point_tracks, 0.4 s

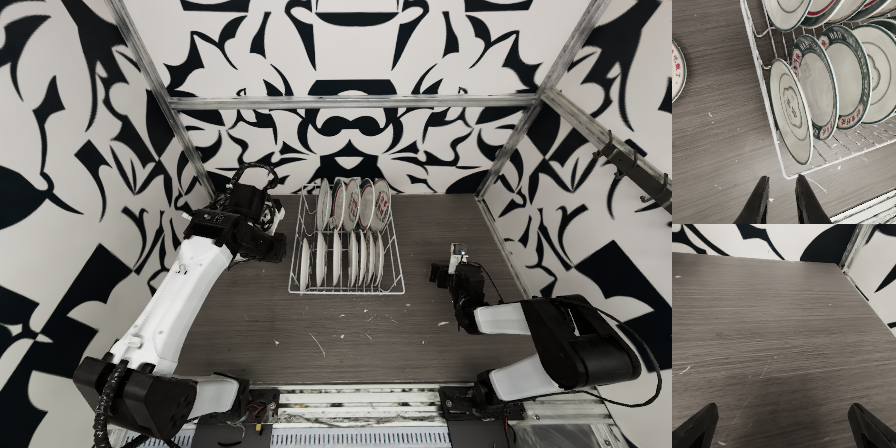R 373 132 844, 20 -41 89, 98 3 -20, 90. L -145 72 665, 26 28 92, 95 7 -29, 18. Camera 803, 1 -63 -78
0: (458.5, 287.3, 0.737)
1: (432.4, 263.2, 0.855)
2: (468.4, 265.4, 0.833)
10: (253.8, 242.2, 0.554)
11: (286.2, 252.9, 0.659)
12: (273.1, 251.4, 0.670)

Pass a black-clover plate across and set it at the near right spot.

10: (261.8, 245.2, 0.562)
11: (296.3, 256.5, 0.661)
12: (283.5, 257.2, 0.674)
